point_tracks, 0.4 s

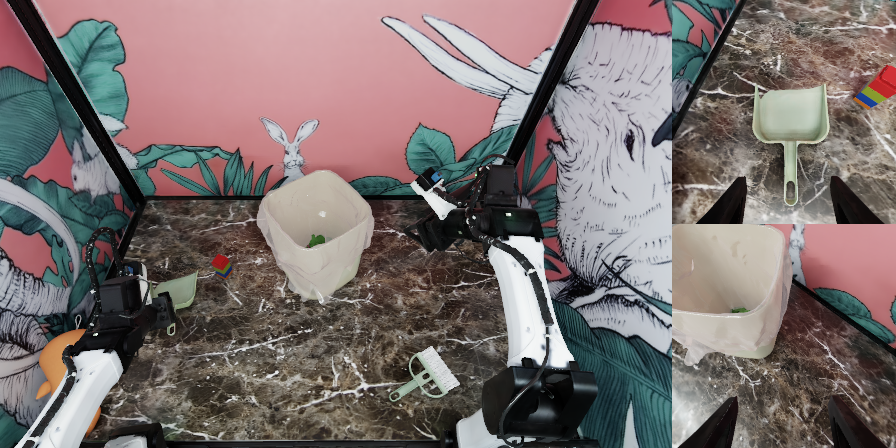R 176 -5 787, -53 -3 85, 72 -55 43, 66. L -415 187 860, -19 -6 98, 96 -21 17, 60. Camera 912, 0 -63 -78
0: (467.5, 223.5, 0.685)
1: (407.1, 233.2, 0.768)
2: (432.5, 210.6, 0.805)
10: (137.4, 322.3, 0.743)
11: (172.7, 301.3, 0.867)
12: (136.4, 309.8, 0.854)

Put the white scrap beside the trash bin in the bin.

0: (477.4, 228.4, 0.678)
1: (413.8, 238.4, 0.756)
2: (438.0, 215.1, 0.796)
10: (137.3, 322.3, 0.743)
11: (172.9, 301.2, 0.867)
12: (136.2, 309.9, 0.853)
